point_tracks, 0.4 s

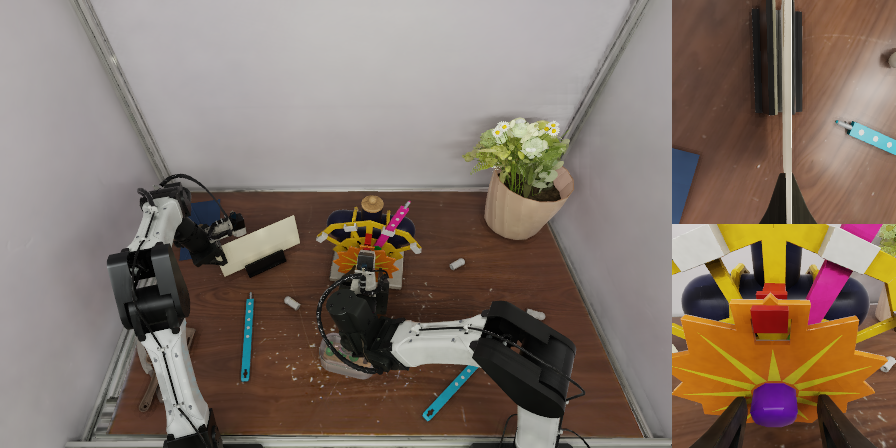R 70 110 873, 17 -58 80, 99 10 -13, 53. L -290 95 983, 37 55 75, 47 58 -66, 2. Camera 885, -2 -65 -76
0: (360.8, 313.1, 0.777)
1: (351.0, 270.8, 0.877)
2: (382.9, 274.6, 0.868)
10: (191.6, 236.3, 0.894)
11: (223.5, 263.9, 0.976)
12: (221.2, 258.4, 0.990)

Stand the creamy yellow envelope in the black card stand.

0: (359.8, 312.5, 0.777)
1: (349.1, 270.4, 0.877)
2: (380.7, 273.7, 0.869)
10: (193.2, 239.6, 0.902)
11: (224.4, 265.6, 0.987)
12: (222.2, 260.4, 1.000)
